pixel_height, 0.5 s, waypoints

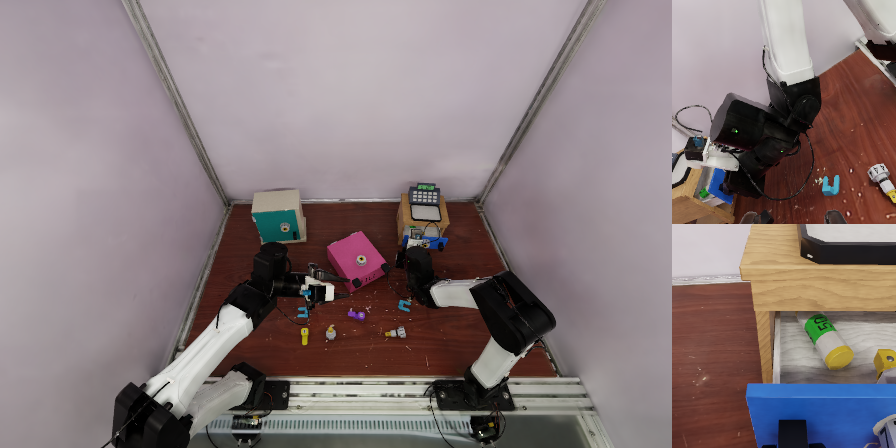R 244 772 545, 10 32 94, 99 0 -10, 12. L 9 594 300, 98 18 4, -7 57 -82, 30. Camera 873, -1 77 64, 100 2 0

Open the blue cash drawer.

R412263092496503499488 L344287279500500500501
